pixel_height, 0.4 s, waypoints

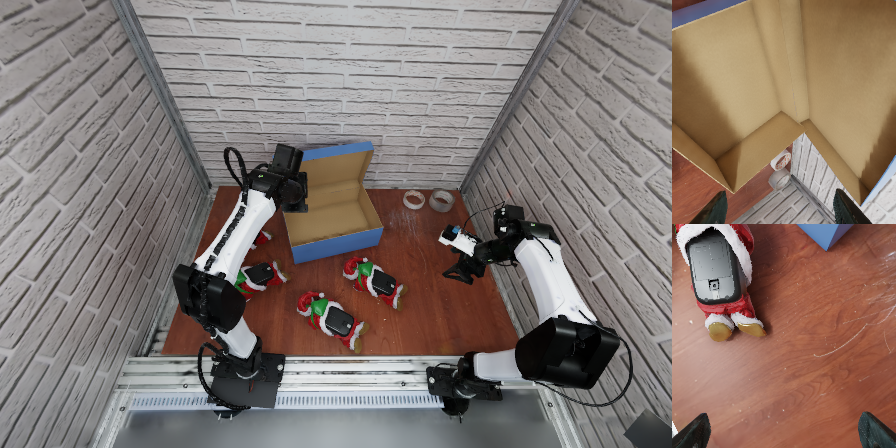R 367 682 394, -44 86 24, 48 0 88, 92. L -77 591 562, 20 75 63, -5 -64 77, 63. Camera 886, 3 79 61, 100 -4 0

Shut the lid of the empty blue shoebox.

R452262204500500499501 L288167355531480503499
